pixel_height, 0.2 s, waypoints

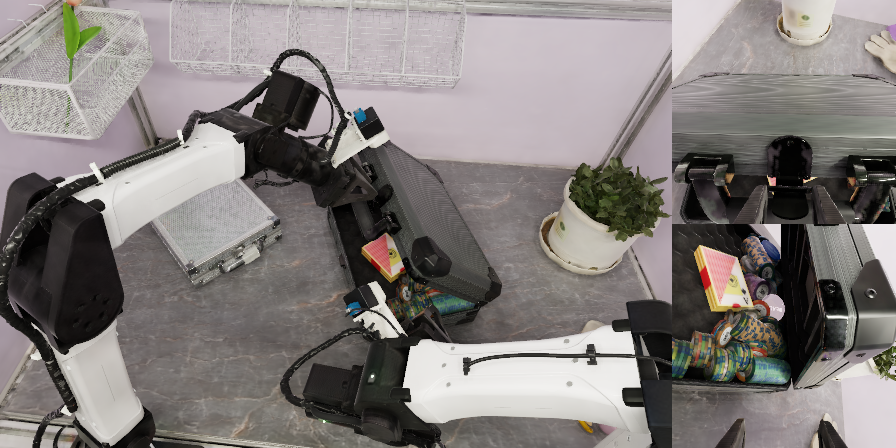R 123 563 307, 34 36 87, 65 -75 6, 43. L 48 483 502, 78 60 19, 24 -1 -97, 28. Camera 721, 0 75 66, 100 0 0

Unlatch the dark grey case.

R421321159500500500457 L355193233507501490518
